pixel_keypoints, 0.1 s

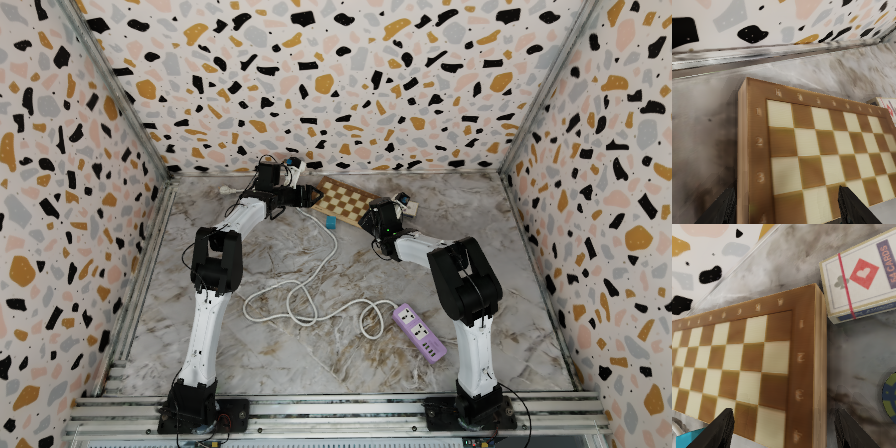R 120 -11 1120, -9 -26 96, 79 57 22, 66. L -74 -92 1173, 71 -10 70, 71 9 -70, 67. Camera 964, -1 -57 -82

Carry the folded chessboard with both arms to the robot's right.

R547511505528483505548505504 L446462507484459511468458504
